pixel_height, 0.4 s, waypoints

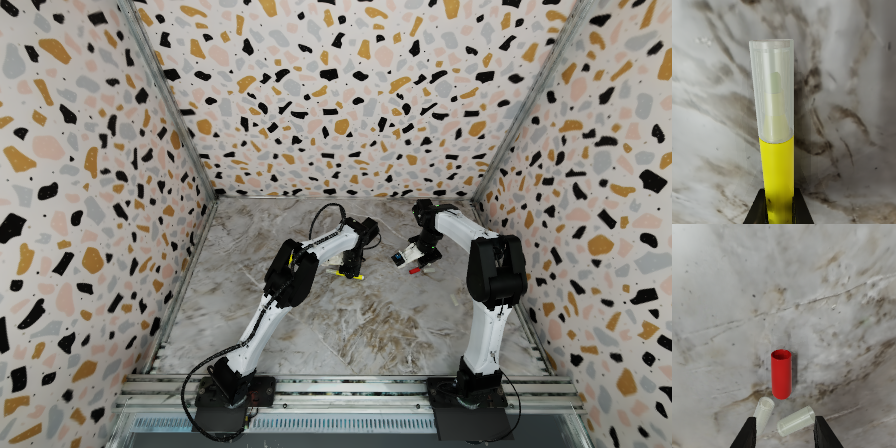R 294 812 517, 0 100 0, -39 0 92, 34. L 60 860 494, -1 100 0, 21 0 98, 14. Camera 875, 1 77 64, 100 -1 0

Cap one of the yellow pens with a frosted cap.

R418262062500500500501 L350274017501500499512
